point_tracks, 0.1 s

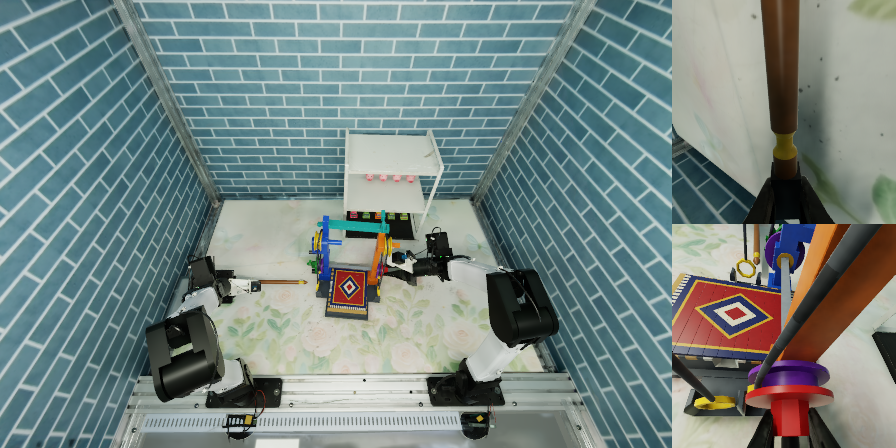R 170 154 918, -85 16 50, 9 -89 45, 24. L -351 197 933, -3 4 100, -2 100 -4, 18. Camera 892, 0 -63 -78
0: (423.6, 267.1, 0.858)
1: (387.1, 276.6, 0.908)
2: (387.2, 264.0, 0.927)
10: (218.0, 289.1, 0.813)
11: (231.9, 287.8, 0.933)
12: (232.3, 276.5, 0.934)

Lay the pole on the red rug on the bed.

0: (423.6, 267.0, 0.858)
1: (387.2, 273.1, 0.913)
2: (387.2, 267.2, 0.922)
10: (220.3, 289.6, 0.817)
11: (236.8, 283.0, 0.937)
12: (237.1, 277.1, 0.937)
